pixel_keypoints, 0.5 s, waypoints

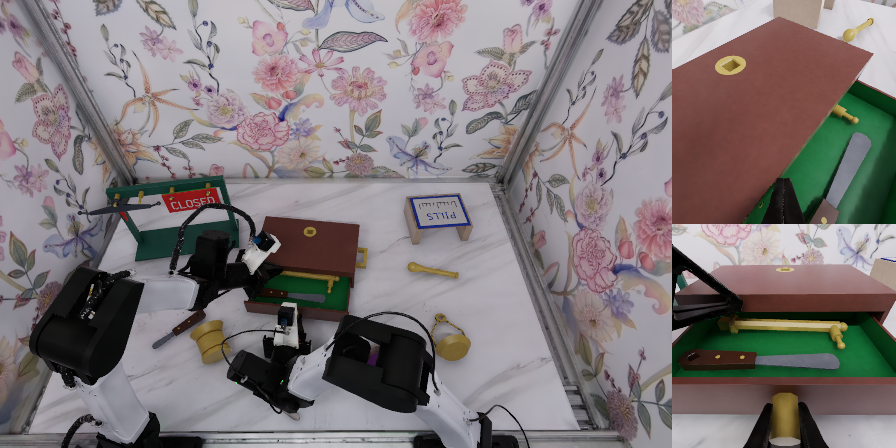R -93 216 903, 11 -59 80, 99 9 -7, 18. L -139 111 947, 73 -2 69, 55 62 -56, 0. Camera 865, 0 -64 -77

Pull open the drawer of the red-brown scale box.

R447731475450660480464661481 L397571499443563502439555501
